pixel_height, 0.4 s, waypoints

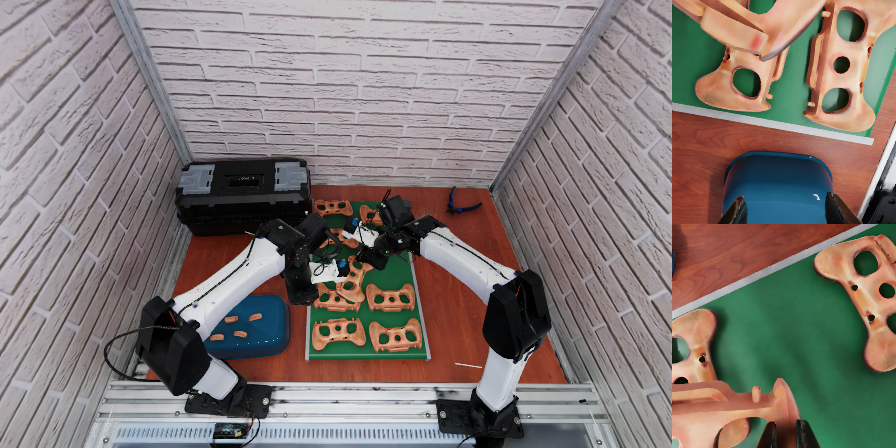R 99 760 462, -52 83 19, 40 4 92, 12. L -43 729 333, 16 99 0, 23 -4 -97, 41. Camera 900, 3 80 60, 100 -4 0

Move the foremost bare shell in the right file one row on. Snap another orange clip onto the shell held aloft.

R388235133502568494488 L281298161491435505499
